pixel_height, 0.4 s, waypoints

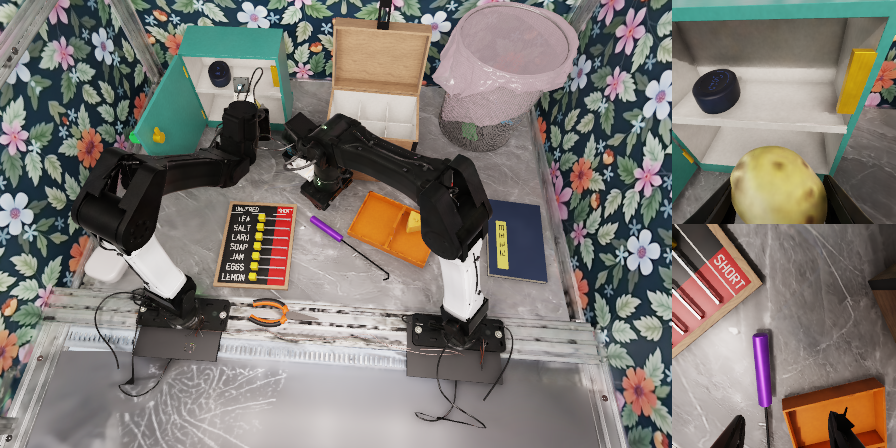R -22 763 460, -6 99 12, 64 -5 77, 52. L -206 705 674, -7 30 95, 100 6 5, 55. Camera 878, 0 89 46, 100 0 0

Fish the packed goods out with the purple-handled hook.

R324208105489497494499 L250095192510501495496
